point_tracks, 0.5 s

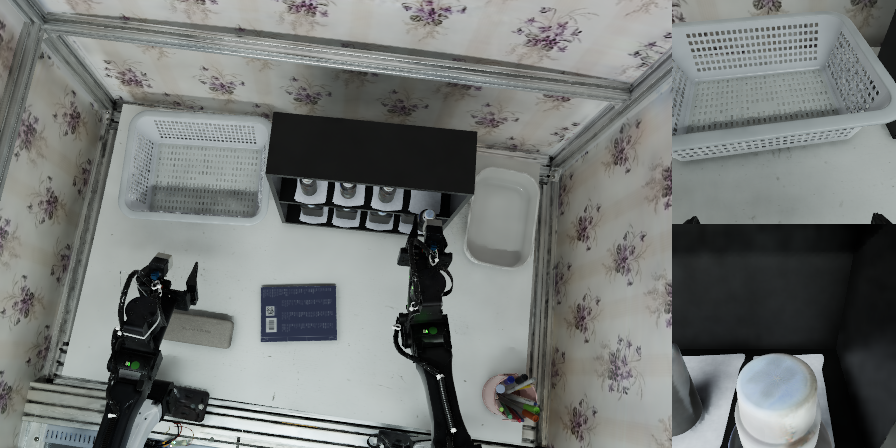R 184 -4 1240, 10 -90 43, 99 11 -2, 35. L -340 87 1297, 17 -77 61, 98 19 -4, 74. Camera 1481, 1 -23 -97
0: (423.6, 277.1, 1.189)
1: (412.7, 220.9, 1.241)
2: (439.3, 223.7, 1.240)
10: (157.7, 312.5, 1.224)
11: (199.0, 268.7, 1.296)
12: (156.3, 260.1, 1.299)

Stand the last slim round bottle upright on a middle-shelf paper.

0: (425.9, 256.9, 1.200)
1: (415.4, 202.1, 1.252)
2: (439.6, 204.4, 1.251)
10: (157.7, 312.6, 1.224)
11: (199.0, 268.7, 1.296)
12: (156.4, 260.1, 1.299)
